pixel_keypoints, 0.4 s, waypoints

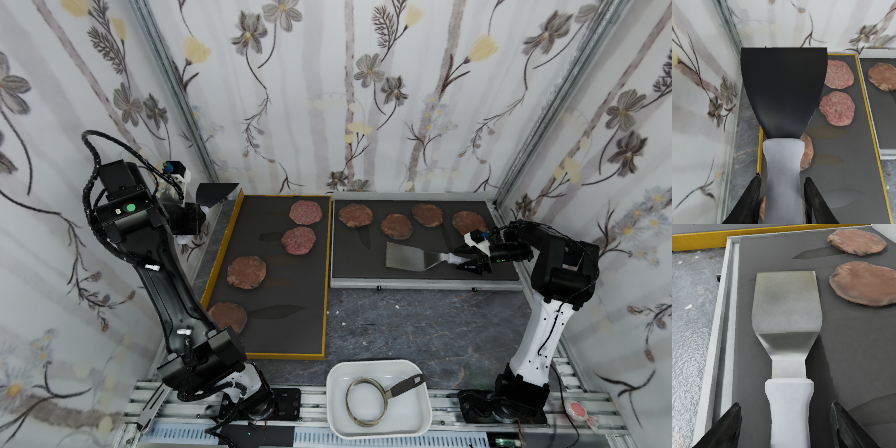R 407 116 952, -85 21 48, 19 -73 66, 62. L -326 -15 667, 3 -6 100, 100 1 -3, 31. Camera 867, -1 -65 -76

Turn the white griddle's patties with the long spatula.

R678525449636553445633520457 L366497578385487564376490558
